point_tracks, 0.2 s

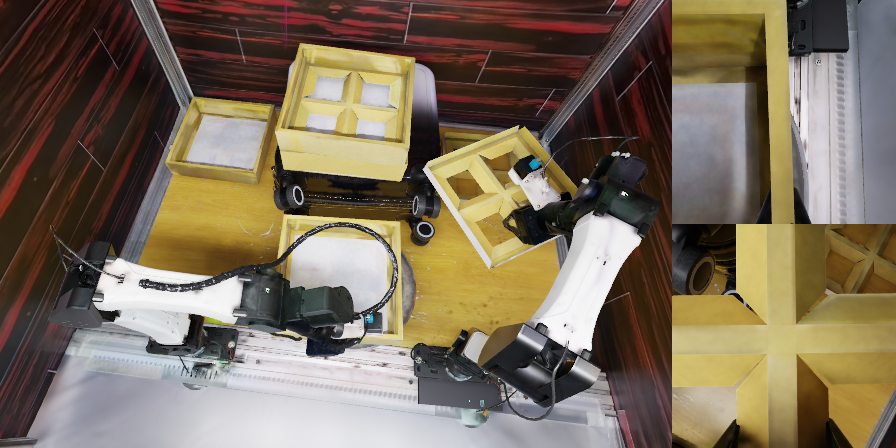R 360 -10 736, -18 0 98, 92 -36 17, 46. L 25 222 734, 56 44 70, -7 87 -49, 8. Camera 914, 1 -46 -89
0: (566.2, 218.2, 0.618)
1: (504.4, 225.1, 0.730)
2: (532.2, 213.2, 0.741)
10: (311.6, 320.9, 0.650)
11: (348.3, 343.9, 0.727)
12: (349.0, 329.5, 0.741)

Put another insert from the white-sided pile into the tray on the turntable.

0: (564.4, 219.8, 0.620)
1: (503.1, 224.8, 0.732)
2: (527.9, 213.8, 0.743)
10: (313.3, 320.0, 0.654)
11: (352.5, 341.2, 0.729)
12: (353.6, 330.8, 0.738)
